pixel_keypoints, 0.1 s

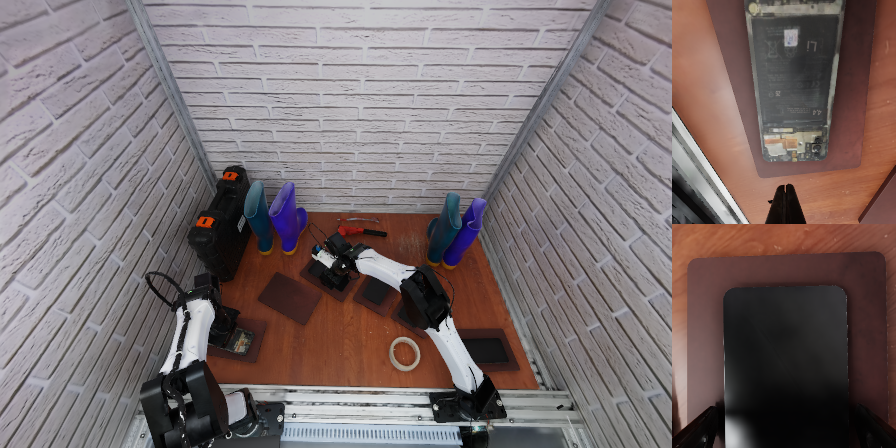R -21 190 1034, -36 39 85, 56 -63 53, 88. L -319 334 812, 0 65 76, 27 -73 62, 0. Camera 936, 1 -64 -77

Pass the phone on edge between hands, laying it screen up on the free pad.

R509559478488590476506555483 L383649521398666519395676519
